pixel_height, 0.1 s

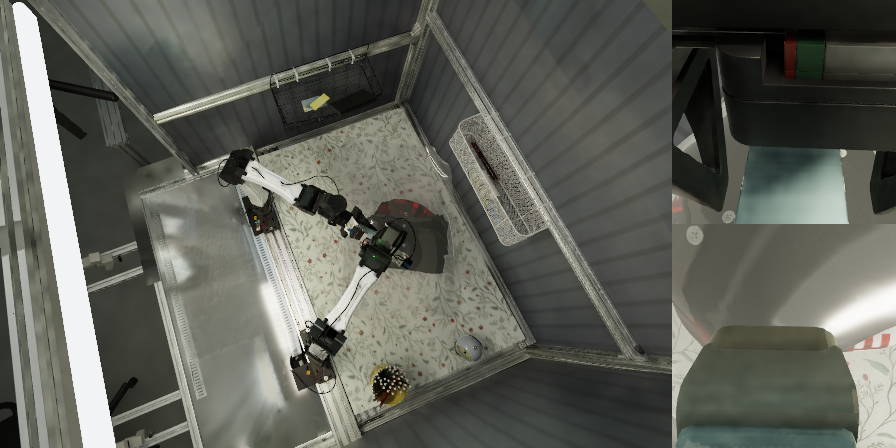R 147 1146 291, 14 87 47, -53 47 -71, 67. L 113 1134 313, 85 37 -37, -52 47 -71, 32. Camera 1375, 0 96 29, 100 0 0

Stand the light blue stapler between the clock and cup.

R380239231501499501499 L370233238500500501468
